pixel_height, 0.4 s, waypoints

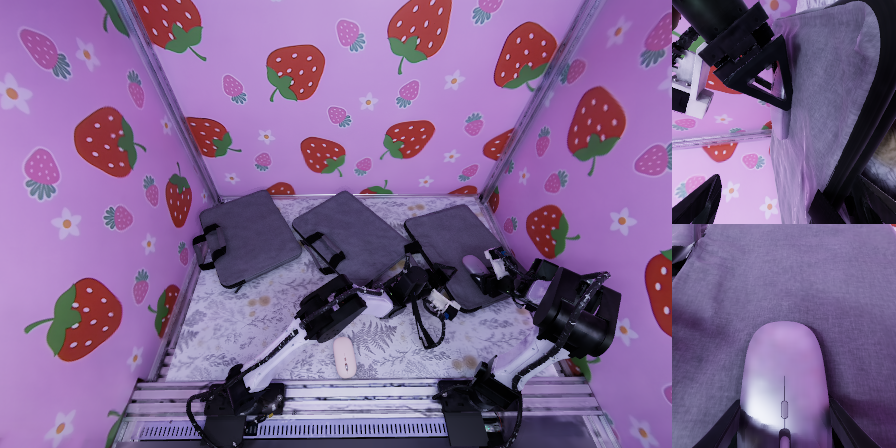R 478 834 474, -32 60 73, 92 0 40, 58. L 346 813 443, 88 23 42, -20 97 -12, 92. Camera 879, -1 77 64, 100 1 0

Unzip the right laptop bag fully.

R481277034494501498494 L443275066502498500501
